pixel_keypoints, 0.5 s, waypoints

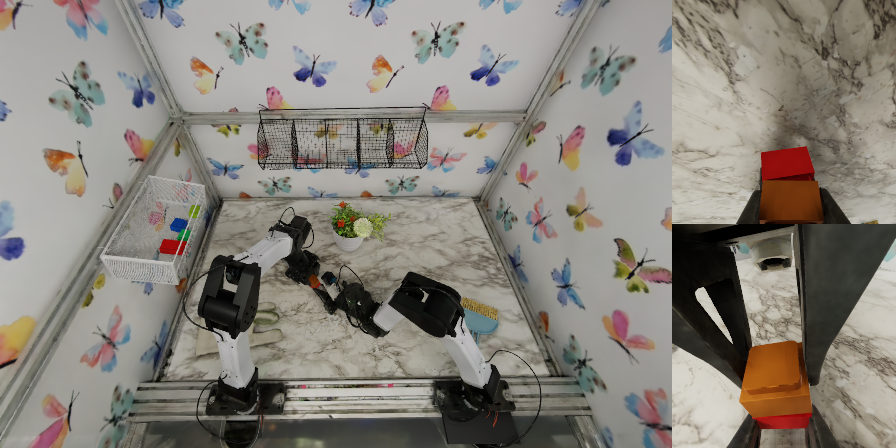R -56 211 943, -76 -29 58, 61 -62 49, 31. L -80 179 925, 30 62 73, 60 -72 36, 31. Camera 897, 0 -63 -78

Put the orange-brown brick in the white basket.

R511617504482596513486590497 L459546477478570475474577488
